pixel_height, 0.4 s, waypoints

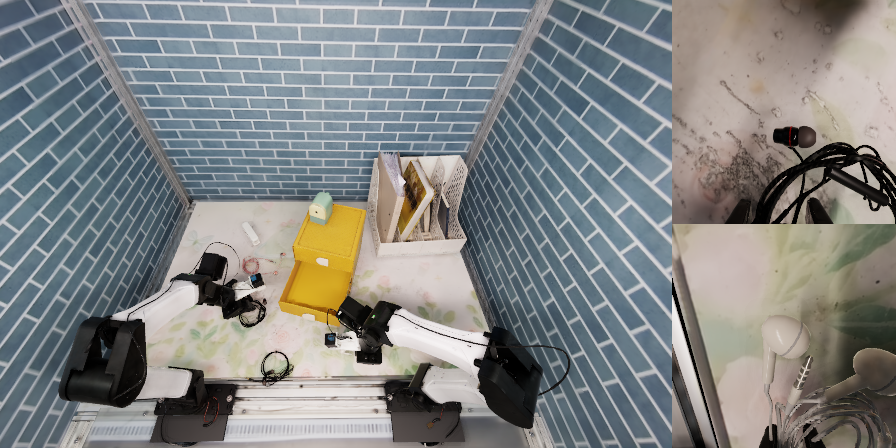R 95 837 226, -7 100 0, 5 0 100, 14. L -257 837 364, 46 87 19, 41 -2 -91, 29. Camera 891, 1 77 64, 100 -2 0

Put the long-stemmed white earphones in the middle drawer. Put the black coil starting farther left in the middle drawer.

R366353050498500497486 L250304053501500501471
